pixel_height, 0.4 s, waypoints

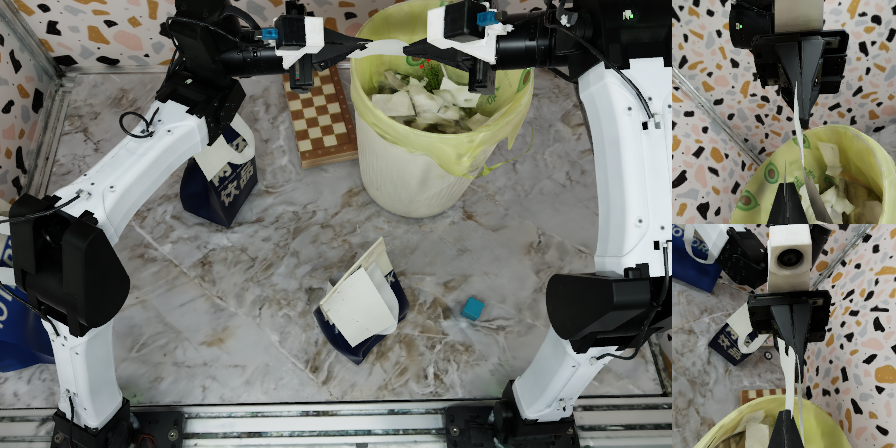R 88 430 420, -91 34 23, 2 -53 85, 0. L 29 451 449, 100 -9 -1, 4 56 -83, 0. Camera 843, -1 91 42, 100 1 0

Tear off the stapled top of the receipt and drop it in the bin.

R415049414501500501499 L365052382497502502499
